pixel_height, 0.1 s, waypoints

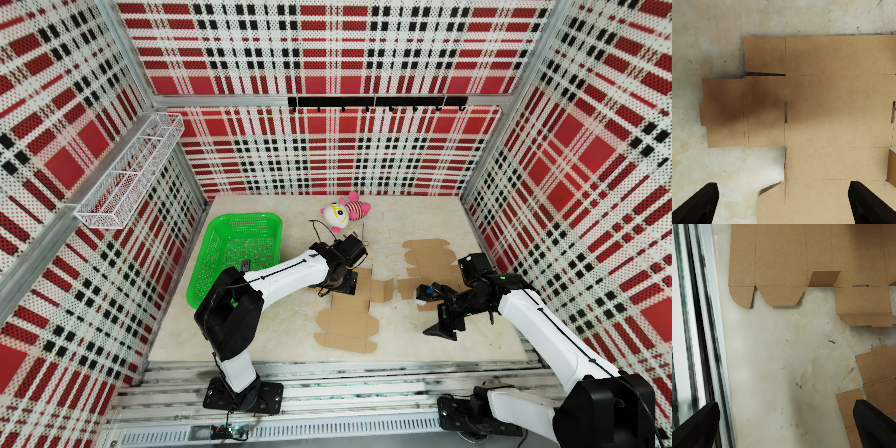R 265 725 306, -56 82 9, 16 1 99, 86. L 7 760 422, 2 95 33, 99 3 -16, 86. Camera 855, 1 75 66, 100 -2 0

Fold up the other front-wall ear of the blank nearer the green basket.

R427316130500500500501 L335266071488505497501
